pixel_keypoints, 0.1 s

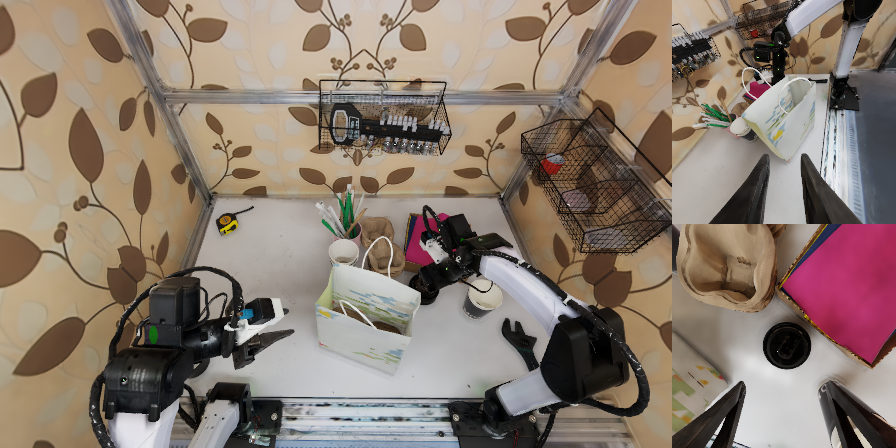R 273 148 868, -12 40 91, 91 -32 26, 81. L -93 176 564, 83 -2 56, 32 84 -44, 29. Camera 893, 0 -63 -77

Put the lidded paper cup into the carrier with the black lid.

R619562500582592499615570501 L378670501452672498445627502
